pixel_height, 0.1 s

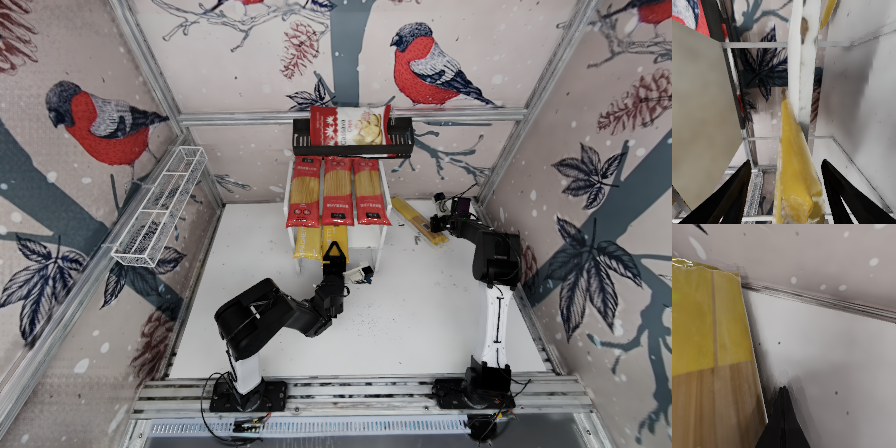R 393 885 747, -19 68 71, 96 -1 27, 0. L -13 725 485, 3 2 100, -2 100 -2, 70. Camera 900, -1 77 64, 100 1 0

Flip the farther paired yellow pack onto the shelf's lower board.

R432223007495500500500 L335252175500500500501
